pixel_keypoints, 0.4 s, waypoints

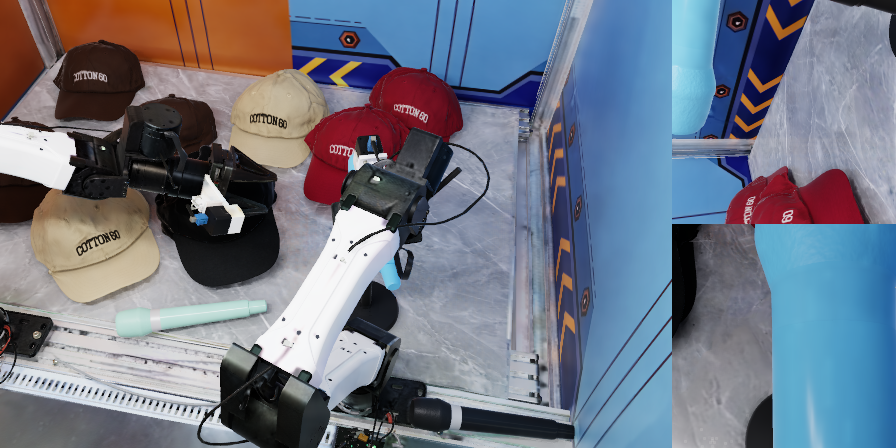R 45 2 896, -16 6 99, 98 -13 17, 65. L -111 -48 945, 93 17 33, -32 80 50, 55. Camera 881, 0 -66 -75

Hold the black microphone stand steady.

R550488502499499501559488503 L385390524460438499465384472
